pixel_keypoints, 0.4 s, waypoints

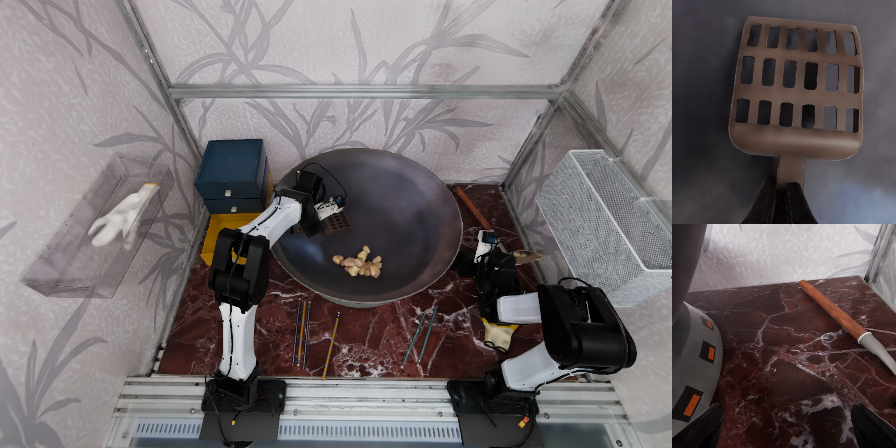R 404 82 929, 5 -50 86, 100 9 0, 88. L -66 1 984, 14 23 96, 48 84 -27, 5. Camera 881, -1 -60 -80

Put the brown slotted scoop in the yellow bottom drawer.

R647579500 L419475324432480355429475348
